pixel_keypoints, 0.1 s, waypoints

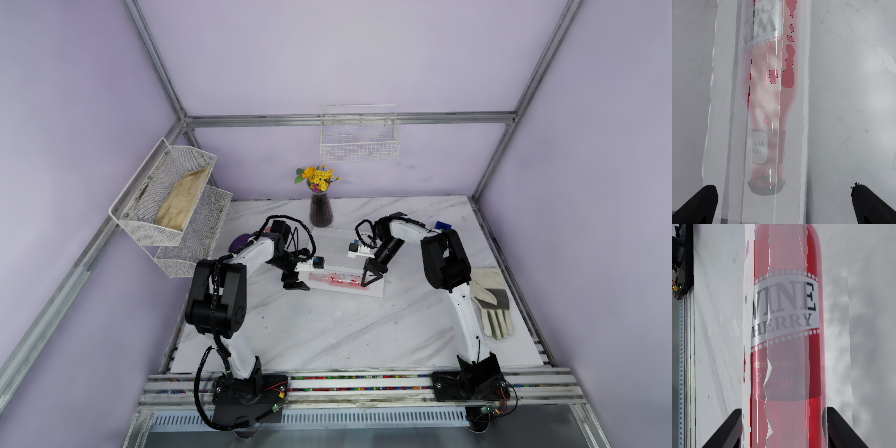R 98 196 951, -57 81 15, 10 -11 99, 51. L -93 175 928, 54 51 67, -11 83 -54, 86. Camera 888, -1 -65 -76

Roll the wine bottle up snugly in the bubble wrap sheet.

R548546500528592505527583495 L450553516471596516476557509
